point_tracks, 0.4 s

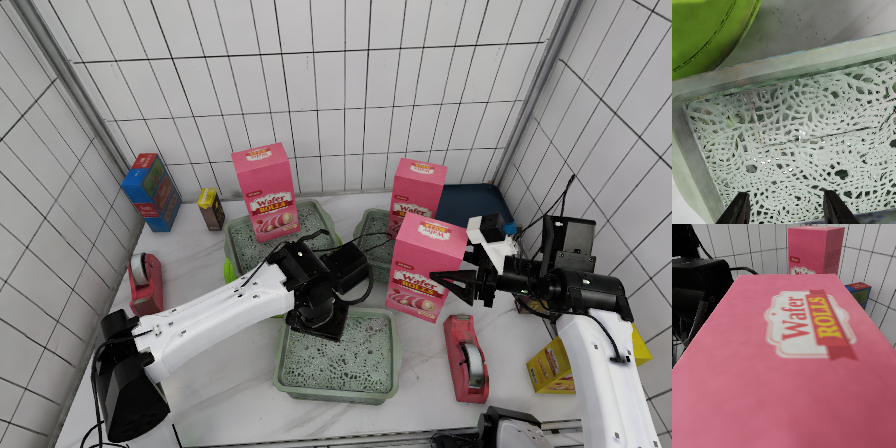R 181 64 597, -89 -14 43, 41 -68 61, 61. L -28 206 691, 5 56 83, 96 19 -19, 44. Camera 818, -2 -66 -75
0: (520.7, 276.2, 0.545)
1: (436.5, 279.9, 0.572)
2: (447.0, 244.5, 0.621)
10: (315.5, 306.2, 0.592)
11: (337.4, 332.1, 0.685)
12: (306.2, 324.2, 0.697)

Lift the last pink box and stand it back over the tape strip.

0: (486.3, 271.8, 0.549)
1: (406.3, 282.7, 0.567)
2: (411.5, 249.8, 0.611)
10: (265.8, 306.4, 0.575)
11: (295.3, 331.7, 0.670)
12: (263.5, 324.5, 0.680)
